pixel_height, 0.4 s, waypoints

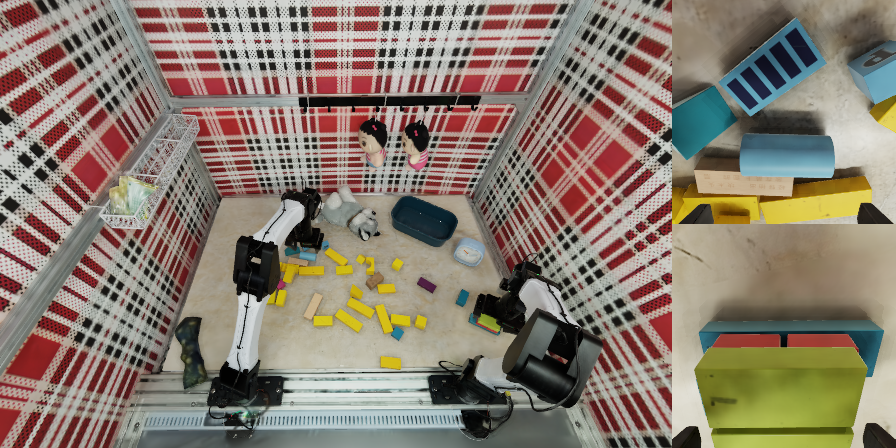R 468 841 295, 0 100 0, 87 0 -49, 82. L -111 819 549, 0 100 -1, 99 0 -16, 74. Camera 888, 0 78 63, 100 1 0

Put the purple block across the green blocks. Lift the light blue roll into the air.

R491313097497514501501 L306249069499500500501
